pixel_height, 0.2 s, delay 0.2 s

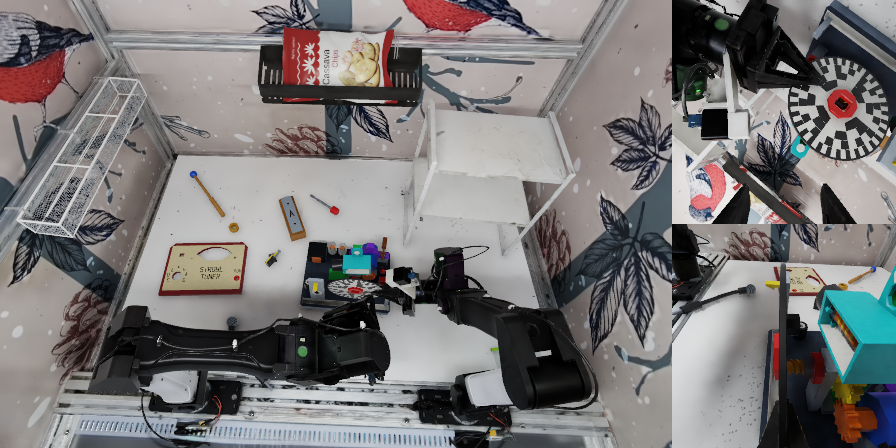R 98 830 338, -95 29 12, 11 -6 99, 3. L 50 710 262, 36 53 77, -78 62 -6, 45. Camera 932, 0 84 54, 100 0 0

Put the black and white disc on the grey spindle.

R375297086493497498497 L361304222500500500499
